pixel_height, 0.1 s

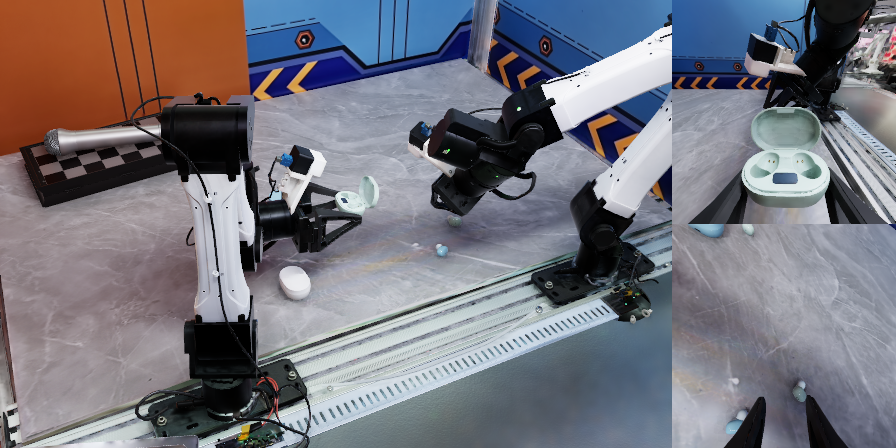R 180 702 982, -31 76 58, 64 -28 71, 32. L 17 674 903, 95 5 31, 32 -4 -95, 58. Camera 790, 0 61 79, 100 0 0

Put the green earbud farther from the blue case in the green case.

R454196083495531504499 L341214115498502500489
